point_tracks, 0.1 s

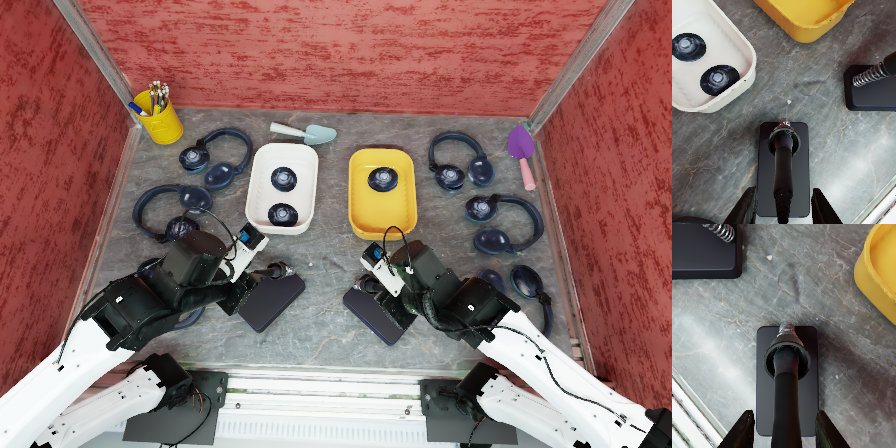R 99 133 756, -37 8 93, 68 -66 33, 34. L -156 90 723, 43 -9 90, 73 62 -29, 33. Camera 901, 1 -43 -90
0: (422.3, 298.4, 0.645)
1: (377.9, 302.8, 0.748)
2: (395.7, 282.8, 0.765)
10: (204.7, 287.5, 0.615)
11: (261.5, 281.9, 0.716)
12: (242.3, 263.2, 0.731)

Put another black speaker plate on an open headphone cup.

0: (420.0, 296.7, 0.651)
1: (375.5, 300.6, 0.753)
2: (393.0, 281.0, 0.770)
10: (191.7, 288.0, 0.577)
11: (253.2, 280.1, 0.679)
12: (231.2, 261.8, 0.694)
